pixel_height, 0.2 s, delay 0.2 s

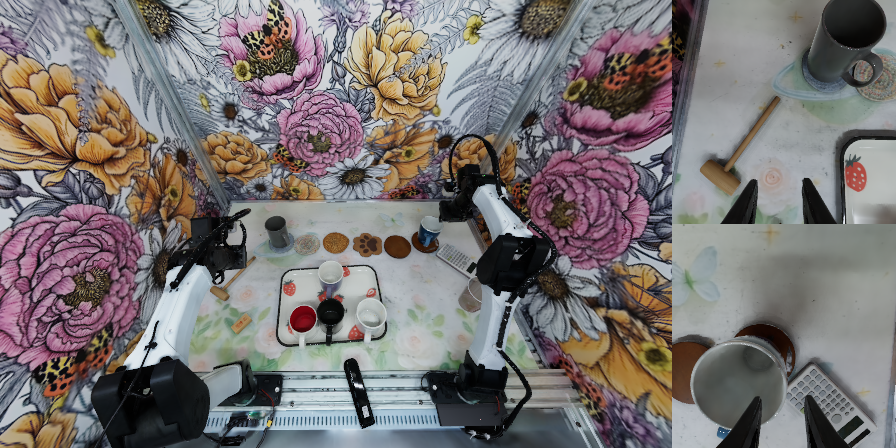R 412 647 572, 0 95 30, 100 0 -2, 32. L -303 613 386, -5 83 56, 100 0 9, 31. Camera 794, 0 76 65, 100 0 0

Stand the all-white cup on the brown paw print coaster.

R440228172500488500501 L238257181500500500501
